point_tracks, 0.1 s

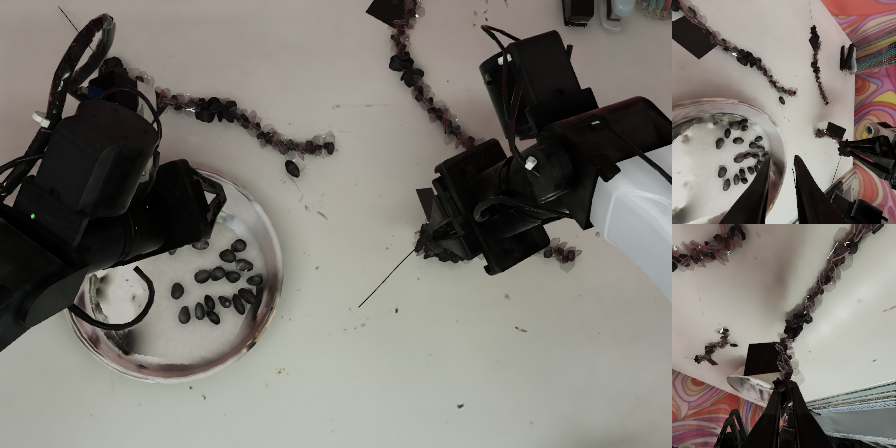R 98 7 805, -41 26 88, 45 89 -5, 10. L -116 -23 777, 44 -20 88, 84 -25 -48, 22. Camera 853, 7 -35 -94
0: (520.7, 193.5, 0.700)
1: (435.4, 216.8, 0.806)
2: (450.4, 245.9, 0.804)
10: (114.3, 224.7, 0.671)
11: (222.4, 191.4, 0.767)
12: (185.8, 204.0, 0.787)

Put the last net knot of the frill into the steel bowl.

0: (549.0, 230.0, 0.672)
1: (465.0, 264.5, 0.777)
2: (477.7, 283.6, 0.775)
10: (114.3, 224.7, 0.671)
11: (222.8, 191.3, 0.767)
12: (185.4, 204.3, 0.787)
